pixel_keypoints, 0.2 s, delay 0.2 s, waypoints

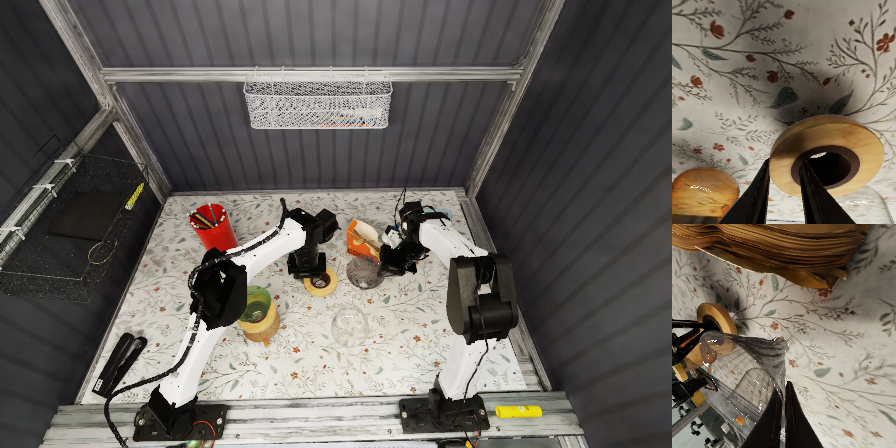R 130 140 913, -45 57 68, 89 28 36, 4. L -81 162 944, -3 66 75, 100 -2 6, 29. Camera 884, -1 -63 -77

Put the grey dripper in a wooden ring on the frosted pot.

R584540441552572448557574445 L468543380477581394469582398
